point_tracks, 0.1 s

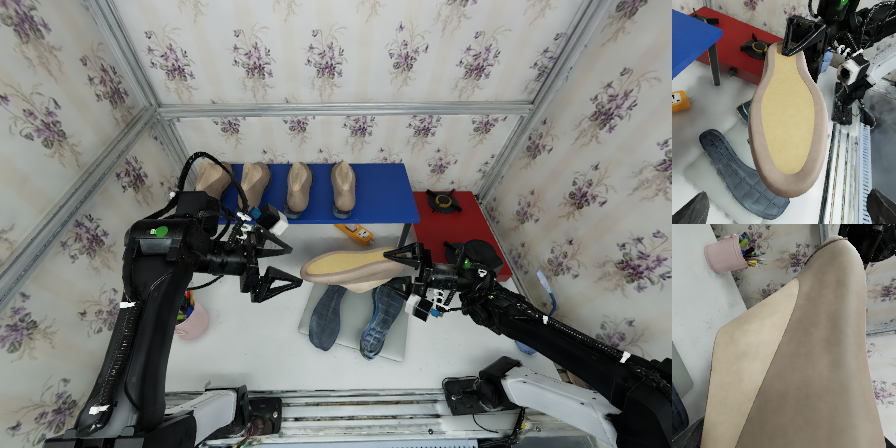R 118 105 615, -98 -10 17, -3 -81 -59, 86. L -88 79 517, 86 18 48, 32 54 -78, 94. Camera 789, 1 -65 -76
0: (442.7, 276.6, 0.594)
1: (385.7, 285.4, 0.646)
2: (389.8, 252.5, 0.583)
10: (224.2, 257.8, 0.460)
11: (296.4, 286.6, 0.472)
12: (285.1, 247.0, 0.561)

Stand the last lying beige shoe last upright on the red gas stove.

0: (442.7, 276.6, 0.594)
1: (386.4, 279.5, 0.634)
2: (388.9, 259.4, 0.596)
10: (227.6, 258.3, 0.462)
11: (299.4, 286.7, 0.475)
12: (287.3, 247.3, 0.564)
